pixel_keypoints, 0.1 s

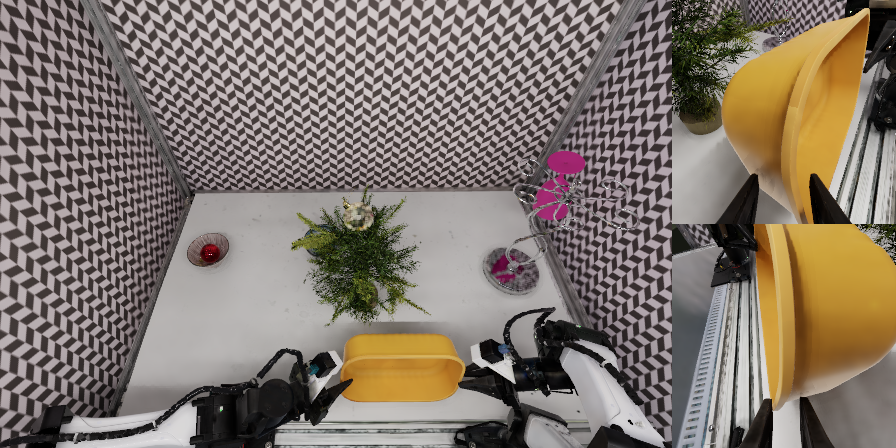R 260 312 709, -86 27 43, 15 -68 72, 18. L 11 300 703, 81 -18 56, 53 63 -56, 36. Camera 881, -2 -62 -78

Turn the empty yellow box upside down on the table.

R688718509624730520622705504 L450766501511761494503721483
